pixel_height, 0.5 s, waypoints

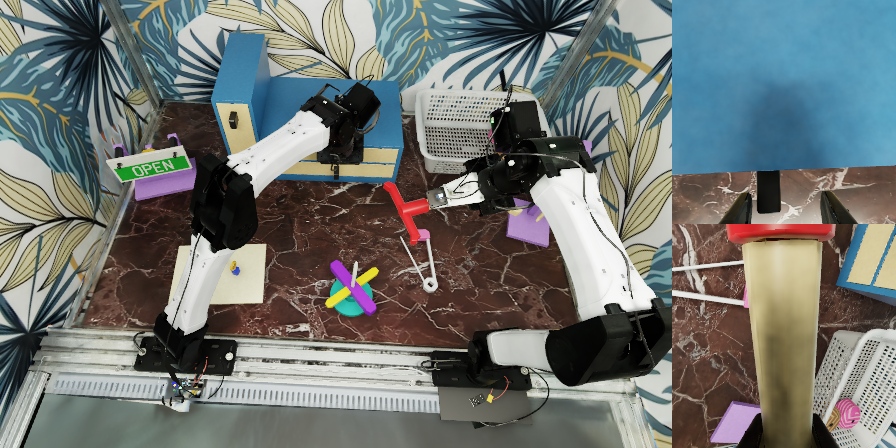R 270 614 444, -12 91 40, -28 -42 86, 21. L 28 709 621, 6 88 48, 100 -5 -4, 38. Camera 848, 2 86 52, 100 -2 0

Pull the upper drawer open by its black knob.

R467194234500500500479 L338158119499499505499
